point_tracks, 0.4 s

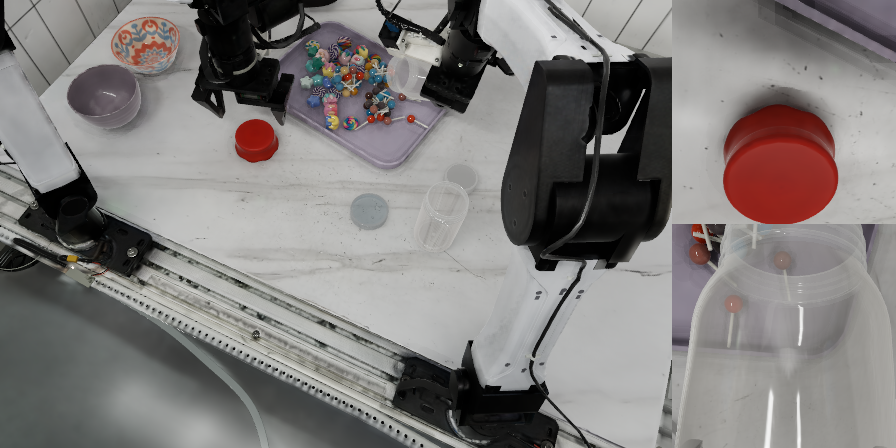R 170 -214 730, 4 6 100, 40 -92 4, 72. L -132 -173 765, 3 46 89, 98 15 -11, 93. Camera 681, 0 -45 -89
0: (468.9, 46.8, 0.610)
1: (438.0, 108.6, 0.728)
2: (462.5, 52.4, 0.732)
10: (234.4, 54.4, 0.658)
11: (286.2, 117.8, 0.759)
12: (216.6, 108.8, 0.771)

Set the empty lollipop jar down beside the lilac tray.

0: (455.7, 42.7, 0.607)
1: (443.0, 113.1, 0.717)
2: (459.2, 63.2, 0.728)
10: (226.0, 44.1, 0.632)
11: (278.3, 112.5, 0.734)
12: (205.3, 102.1, 0.743)
